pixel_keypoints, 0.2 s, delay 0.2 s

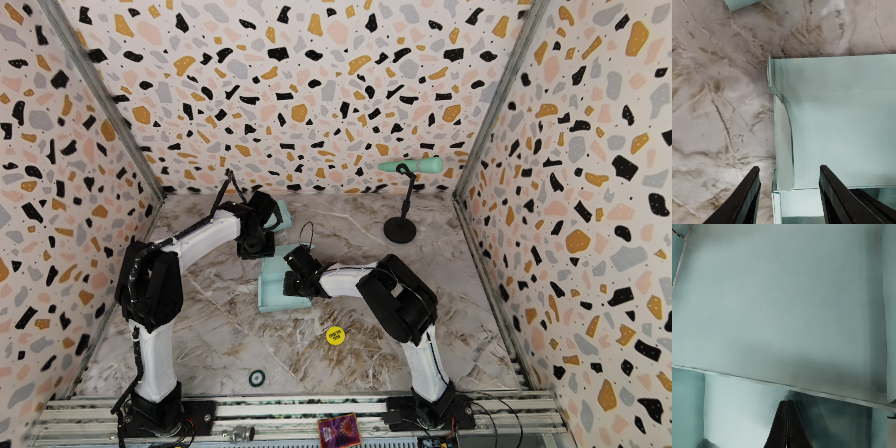R -132 192 948, -45 25 86, 89 17 42, 0. L -224 94 935, -2 46 89, 99 -10 7, 41. Camera 858, 1 -66 -75

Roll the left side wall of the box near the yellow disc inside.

R473590504456596504462597503 L419530531438551527415556525
